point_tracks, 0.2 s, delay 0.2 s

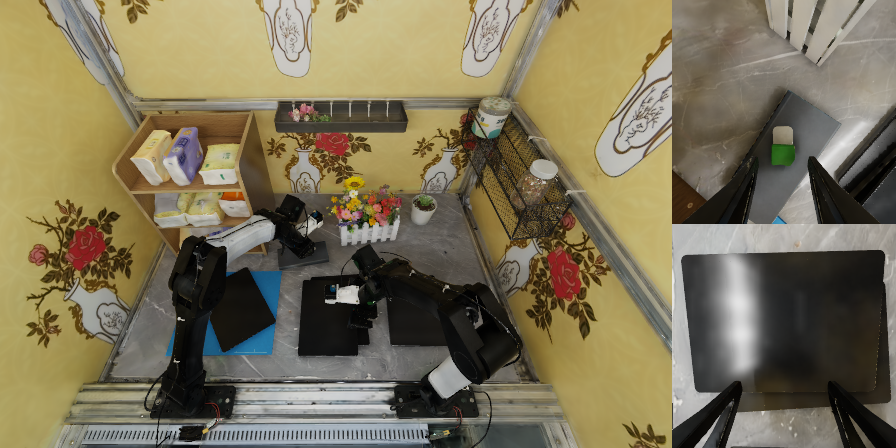R 45 250 867, -41 58 70, 1 -76 64, 88. L -103 80 1009, 30 37 88, 69 55 -47, 51. Camera 882, -1 -64 -77
0: (371.9, 292.5, 0.783)
1: (351.8, 328.5, 0.832)
2: (350.9, 293.0, 0.902)
10: (289.8, 235.8, 0.903)
11: (312.2, 253.9, 0.992)
12: (298.7, 241.6, 1.025)

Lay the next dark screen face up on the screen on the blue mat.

0: (371.9, 292.5, 0.783)
1: (351.8, 328.6, 0.832)
2: (350.9, 292.9, 0.902)
10: (290.3, 237.3, 0.911)
11: (312.4, 255.3, 1.000)
12: (298.6, 242.9, 1.033)
